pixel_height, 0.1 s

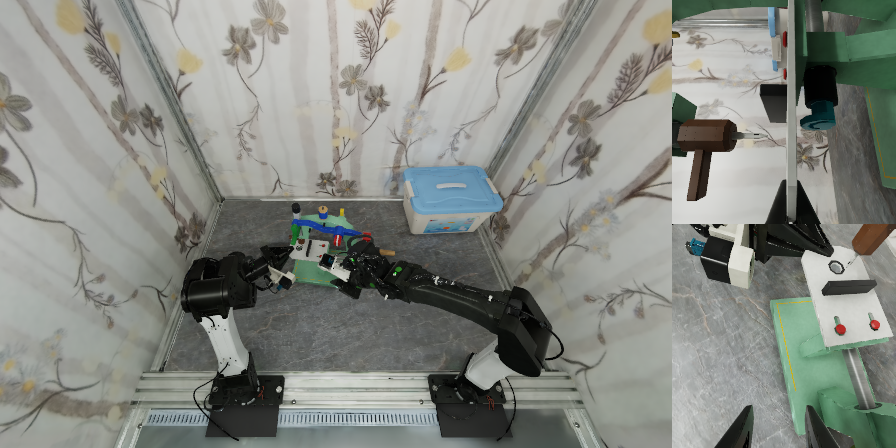R 2 733 392, -61 70 38, 34 -20 92, 34. L -155 769 512, 81 1 59, -1 100 0, 4. Camera 897, 0 78 63, 100 0 0

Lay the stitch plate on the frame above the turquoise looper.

R337277165500500500499 L292251128499500500496
